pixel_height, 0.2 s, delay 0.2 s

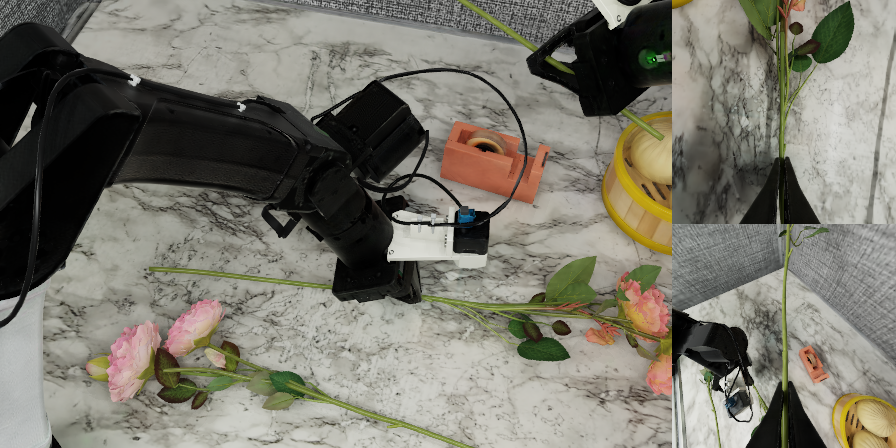R 173 436 493, -57 63 53, 72 6 69, 4. L 73 668 413, 50 86 -6, -14 2 -99, 4. Camera 711, 0 80 60, 100 0 0

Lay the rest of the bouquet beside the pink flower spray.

R544062276500500500496 L416307024496503496496
